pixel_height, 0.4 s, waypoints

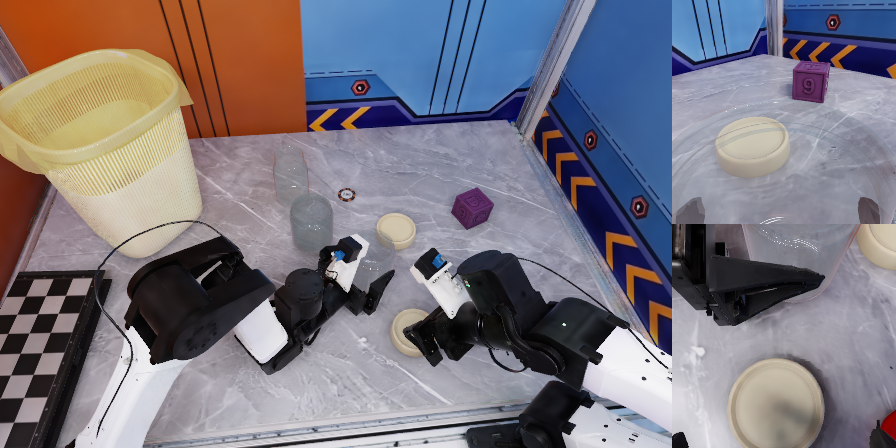R 156 626 316, -41 77 49, 76 -1 65, 93. L 69 658 442, 70 8 71, 71 0 -70, 84. Camera 714, 1 78 63, 100 -1 0

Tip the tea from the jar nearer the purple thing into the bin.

R431316088500500500501 L372263057500502500460
